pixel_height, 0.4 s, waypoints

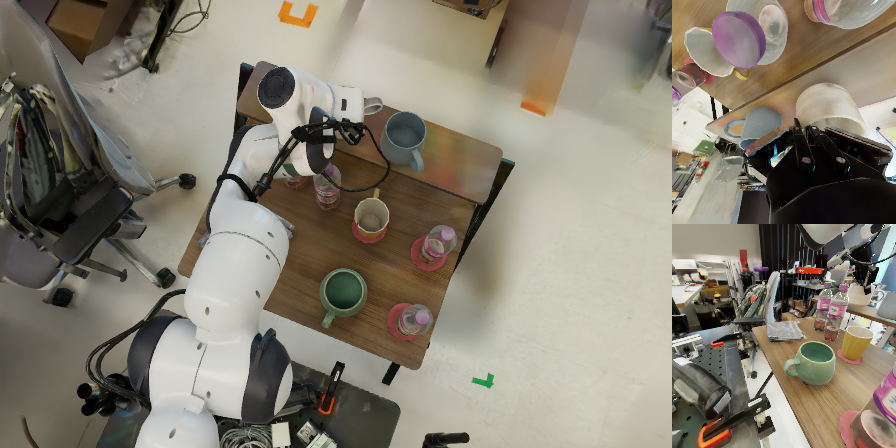R 43 1057 490, 40 89 23, -59 6 80, 9. Camera 1264, 0 97 24, 100 0 0

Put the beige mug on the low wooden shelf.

R355124201500500500496
